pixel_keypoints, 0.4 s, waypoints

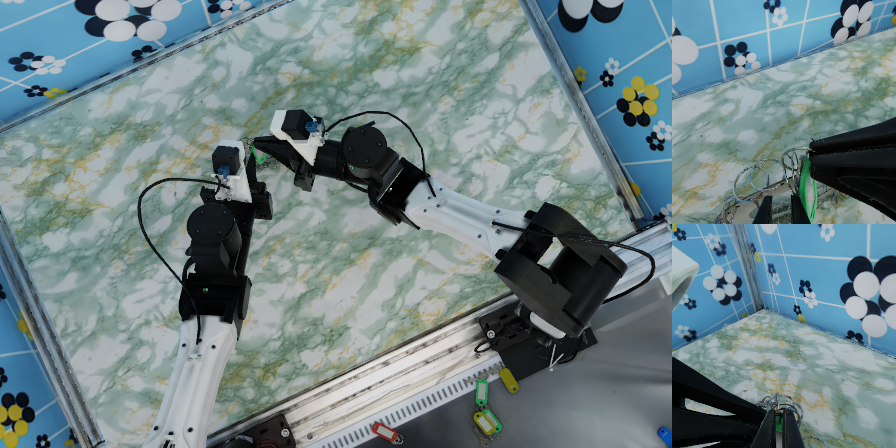R -115 -124 658, -97 -22 13, 25 -95 21, 3. L -144 -102 681, 8 -87 48, 100 9 -1, 10. Camera 815, 0 -4 -100

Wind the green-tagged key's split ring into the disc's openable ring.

R501405504427391507430375506 L398503499419408499404405499
